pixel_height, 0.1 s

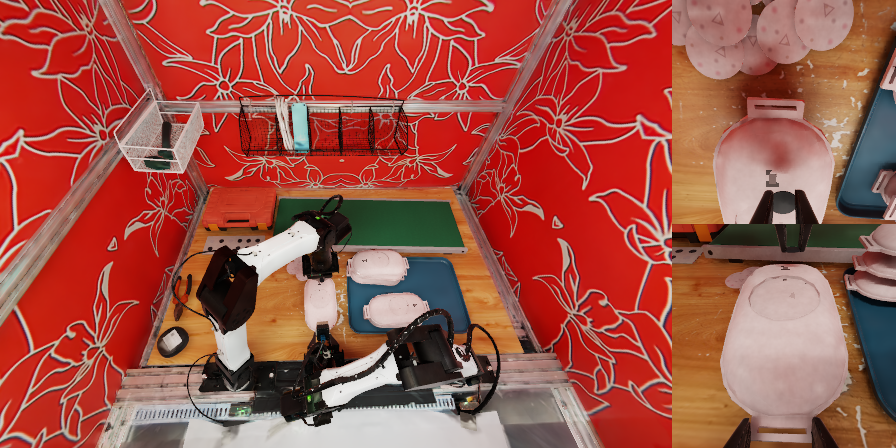R -21 796 235, -10 43 90, 99 2 10, 37. L -28 749 396, 1 100 0, 99 -1 11, 16. Camera 856, 2 78 63, 100 -2 0

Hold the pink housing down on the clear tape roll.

R323337057496502499487 L320280098498499502495
